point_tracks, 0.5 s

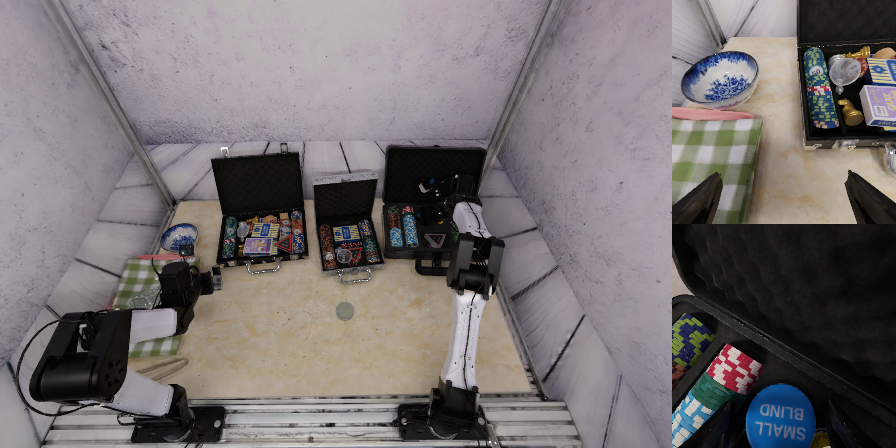R 309 -42 1113, -35 1 94, 87 -36 33, 63. L -400 136 934, -15 -33 93, 99 -7 13, 89. Camera 884, 0 -65 -76
0: (447.1, 210.5, 1.000)
1: (414.5, 216.3, 1.099)
2: (433.1, 208.1, 1.126)
10: (188.6, 291.9, 0.822)
11: (219.4, 268.5, 0.941)
12: (180.7, 271.9, 0.927)

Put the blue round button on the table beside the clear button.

0: (447.0, 211.3, 1.004)
1: (415.1, 217.0, 1.104)
2: (433.8, 209.2, 1.130)
10: (188.6, 291.9, 0.822)
11: (219.4, 268.5, 0.941)
12: (180.6, 271.9, 0.927)
